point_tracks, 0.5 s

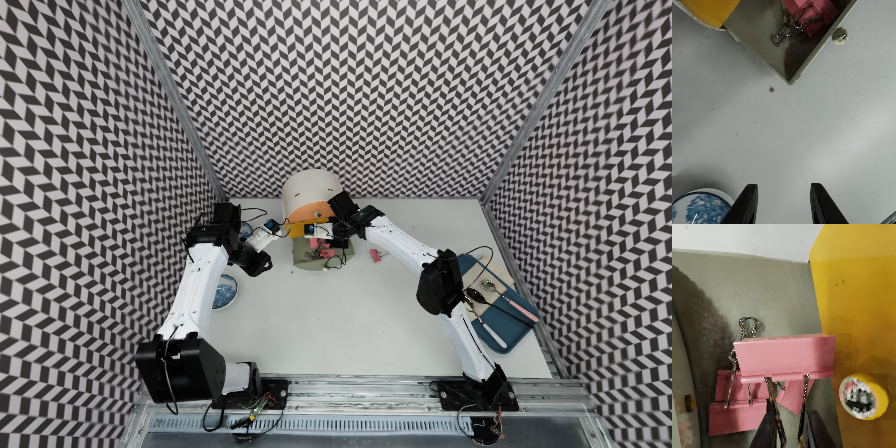R -34 52 929, -50 29 82, -4 -95 31, 19. L -204 111 778, 29 33 90, 76 49 -42, 31. Camera 880, -1 -63 -78
0: (344.3, 229.7, 0.831)
1: (326.2, 244.7, 0.923)
2: (325.9, 233.6, 0.935)
10: (239.1, 253.1, 0.670)
11: (270.6, 267.8, 0.767)
12: (258.8, 257.9, 0.789)

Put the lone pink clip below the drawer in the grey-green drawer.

0: (342.6, 229.7, 0.825)
1: (324.2, 242.8, 0.919)
2: (323.8, 235.8, 0.927)
10: (239.2, 253.1, 0.670)
11: (270.6, 267.9, 0.767)
12: (258.8, 257.9, 0.789)
